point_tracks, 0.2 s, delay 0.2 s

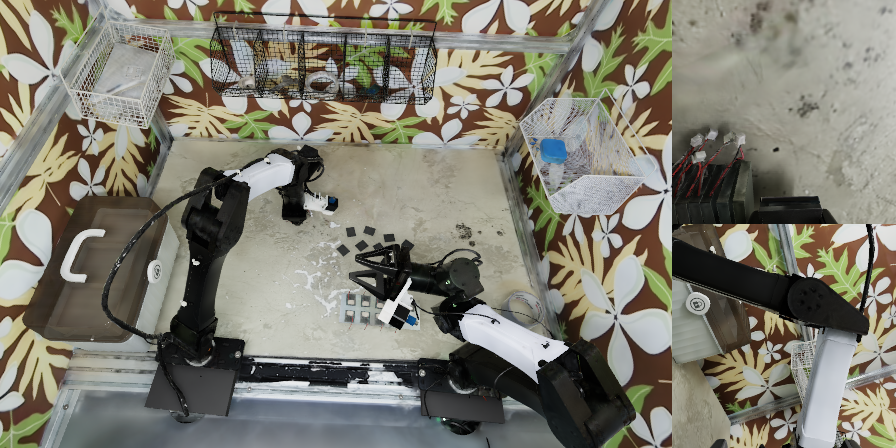R 43 86 715, -98 -17 -11, 20 -71 -68, 49. L -111 -16 1057, -1 51 86, 0 86 -51, 22. Camera 926, 2 -52 -85
0: (417.2, 277.5, 0.728)
1: (354.2, 278.7, 0.738)
2: (362.7, 256.4, 0.692)
10: (293.9, 194.3, 0.953)
11: (297.1, 224.7, 1.046)
12: (297.9, 212.2, 1.067)

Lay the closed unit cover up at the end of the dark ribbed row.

0: (417.2, 277.6, 0.728)
1: (354.2, 278.8, 0.738)
2: (362.7, 256.5, 0.692)
10: (295.5, 196.5, 0.968)
11: (298.2, 225.3, 1.062)
12: (298.7, 216.9, 1.077)
